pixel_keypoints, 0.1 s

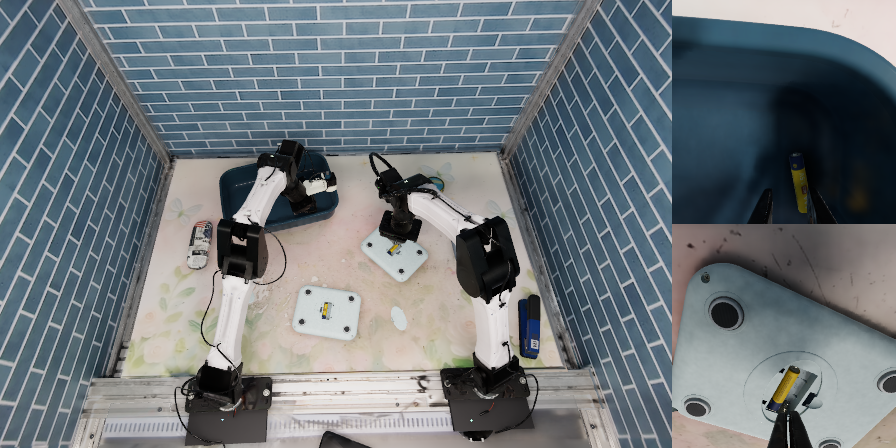R 172 47 1047, 1 51 86, 94 29 -19, 0. L -72 -51 1121, 40 39 83, 30 80 -52, 18. Camera 980, -1 -51 -86

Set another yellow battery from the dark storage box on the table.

R566492500557523500563526500 L461450512483486506479469511
